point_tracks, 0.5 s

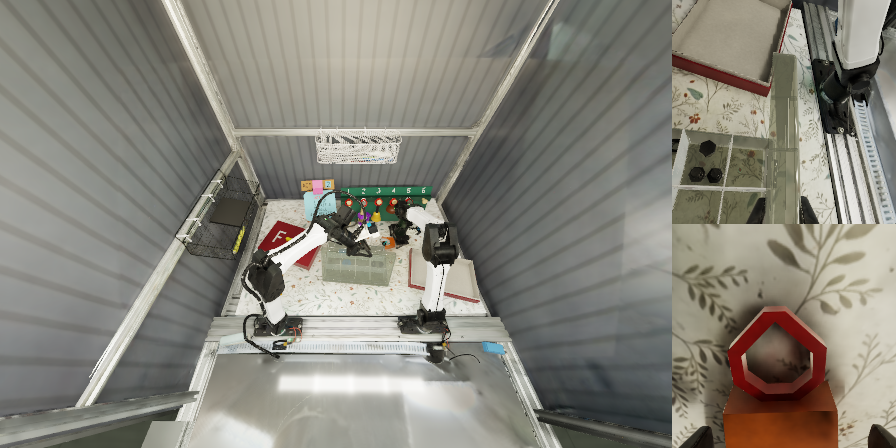R 319 92 1018, -6 63 77, 17 77 -62, 78. L 131 116 749, 79 55 29, -9 56 -83, 16. Camera 897, -2 -61 -79
0: (402.1, 227.3, 0.926)
1: (391.7, 233.8, 1.048)
2: (398.2, 248.7, 0.988)
10: (345.6, 237.3, 0.714)
11: (369.1, 256.4, 0.734)
12: (368.6, 250.1, 0.764)

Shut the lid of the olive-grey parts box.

0: (401.5, 227.4, 0.930)
1: (391.2, 233.7, 1.053)
2: (397.6, 248.6, 0.994)
10: (345.7, 230.9, 0.766)
11: (368.1, 249.2, 0.776)
12: (367.7, 247.0, 0.795)
